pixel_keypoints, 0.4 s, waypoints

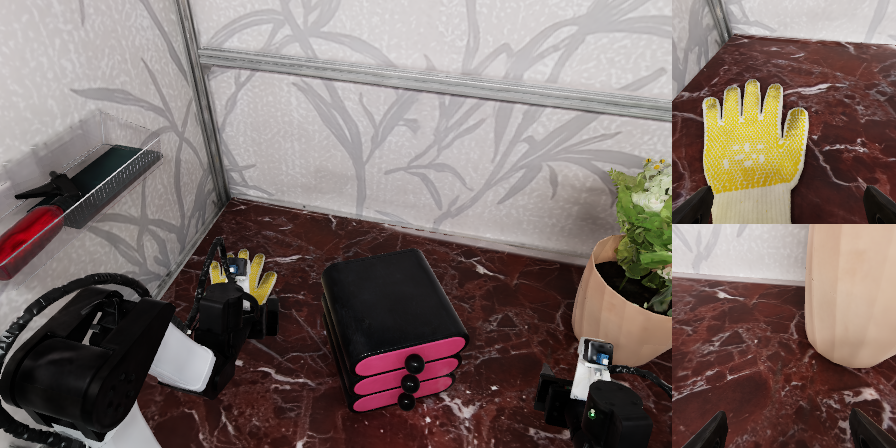R 388 249 729, 27 -32 91, 96 10 -25, 79. L -171 147 865, 4 -28 96, 100 5 -3, 94. Camera 760, 0 -75 -66

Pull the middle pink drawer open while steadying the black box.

R725839455677735454734756471
